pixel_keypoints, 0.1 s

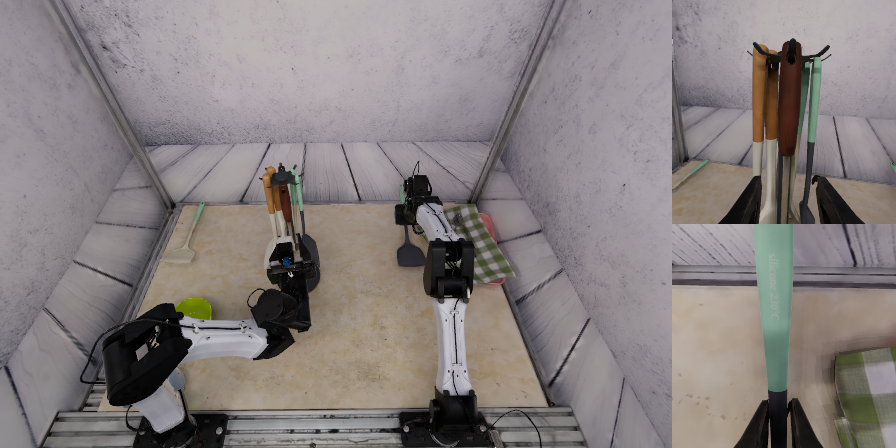R 244 -24 1149, -1 11 99, 100 -3 2, 11. L -107 39 755, -15 -87 48, 99 -14 6, 37. Camera 891, 0 -67 -74

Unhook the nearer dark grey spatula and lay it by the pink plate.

R578490516567499514572500513 L461599512470524515443529511
